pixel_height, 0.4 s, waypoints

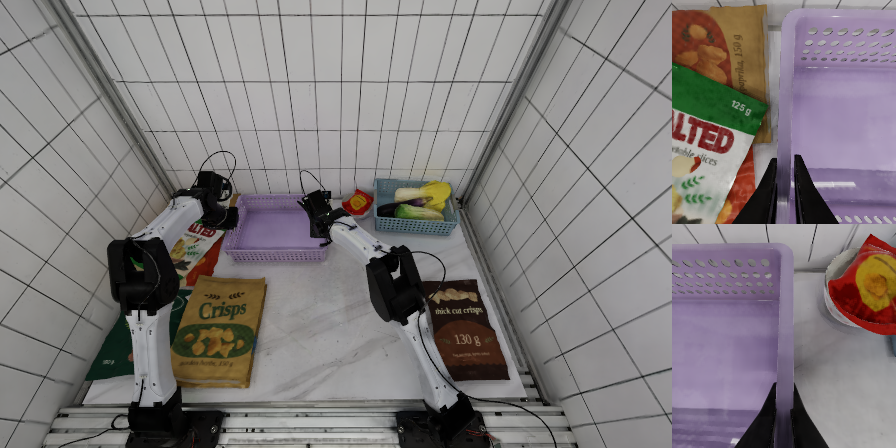R -34 734 607, -1 78 62, 100 1 0, 11. L -360 718 612, 1 90 43, 100 -1 0, 13. Camera 801, 0 76 65, 100 0 0

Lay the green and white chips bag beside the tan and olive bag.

R327228066500500498531 L233227074498500501529
